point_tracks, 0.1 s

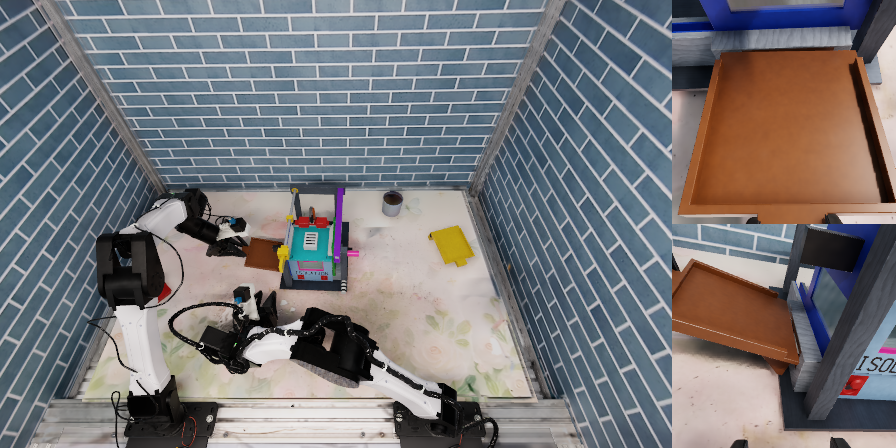R -190 196 884, 18 -63 75, 96 -4 -27, 39. L -277 76 963, 71 46 54, -5 79 -61, 30. Camera 875, -2 -63 -78
0: (249.6, 335.1, 0.793)
1: (256.6, 295.6, 0.891)
2: (276.3, 296.0, 0.876)
10: (205.3, 231.5, 0.898)
11: (240.7, 256.8, 0.948)
12: (244.5, 242.7, 0.978)

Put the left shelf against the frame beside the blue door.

0: (249.6, 335.1, 0.793)
1: (256.5, 295.6, 0.891)
2: (276.4, 295.9, 0.875)
10: (206.4, 233.4, 0.907)
11: (242.3, 254.6, 0.965)
12: (243.8, 249.0, 0.978)
